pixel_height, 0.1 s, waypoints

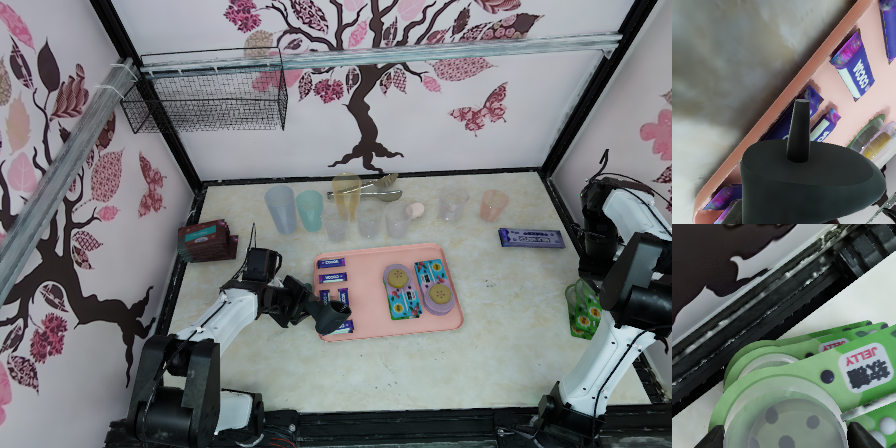R 576 780 413, 35 89 -30, -58 -5 -81, 64. L -104 820 383, 57 78 26, 47 -57 68, 33. Camera 886, -4 79 61, 100 5 0

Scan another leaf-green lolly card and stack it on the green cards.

R605280098500511495490 L311304065501501501467
